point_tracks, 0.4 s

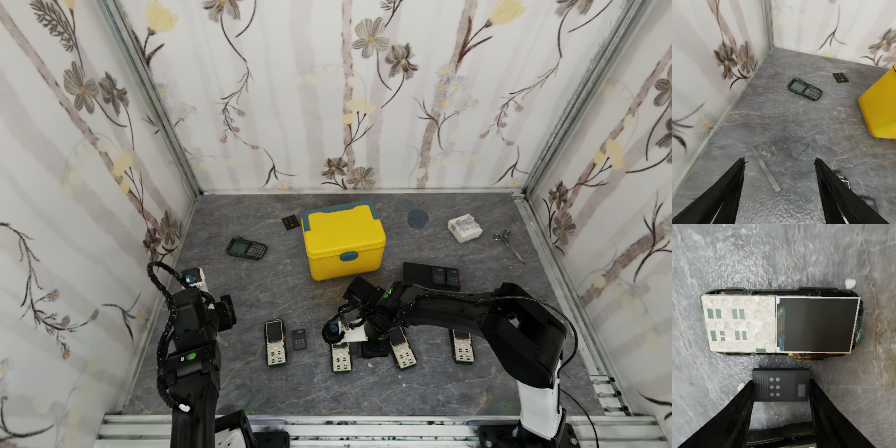R 74 306 890, -21 64 74, -8 -76 64, 53. L -291 181 814, -21 -23 95, 96 -22 16, 70. Camera 904, -2 -63 -78
0: (379.7, 324.7, 0.801)
1: (367.4, 359.8, 0.866)
2: (363.6, 331.2, 0.913)
10: (202.2, 329.3, 0.700)
11: (229.6, 297.4, 0.821)
12: (189.9, 307.5, 0.807)

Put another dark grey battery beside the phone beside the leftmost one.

0: (379.6, 325.0, 0.801)
1: (367.6, 363.1, 0.861)
2: (363.1, 328.7, 0.918)
10: (202.3, 329.4, 0.700)
11: (229.7, 297.5, 0.821)
12: (189.9, 307.6, 0.807)
